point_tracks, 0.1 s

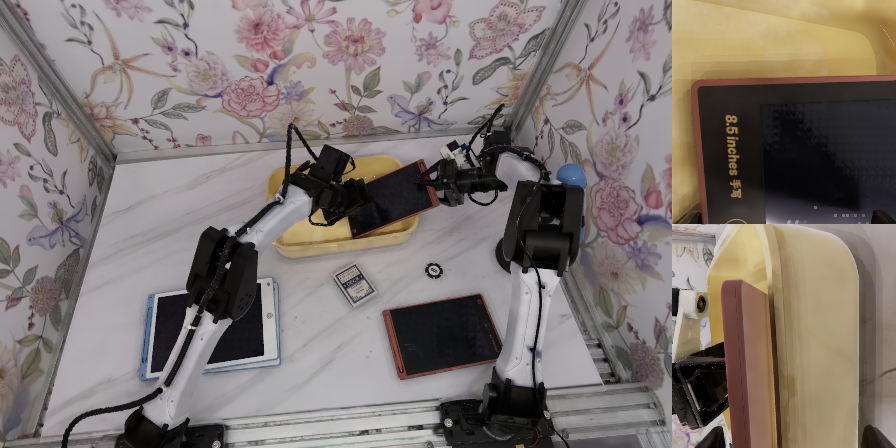R 208 -89 970, -87 9 48, 46 48 74, 60. L 51 -46 996, 51 11 86, 81 -41 -42, 75. Camera 847, -2 -55 -84
0: (474.0, 180.1, 0.911)
1: (417.2, 177.6, 0.940)
2: (427.2, 195.9, 0.999)
10: (331.6, 197.5, 0.894)
11: (372.9, 197.1, 0.976)
12: (340.9, 213.7, 1.016)

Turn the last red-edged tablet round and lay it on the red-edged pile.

0: (472.9, 177.4, 0.906)
1: (415.8, 174.9, 0.933)
2: (425.8, 193.1, 0.994)
10: (334.3, 199.7, 0.891)
11: (375.7, 200.3, 0.973)
12: (343.3, 217.0, 1.013)
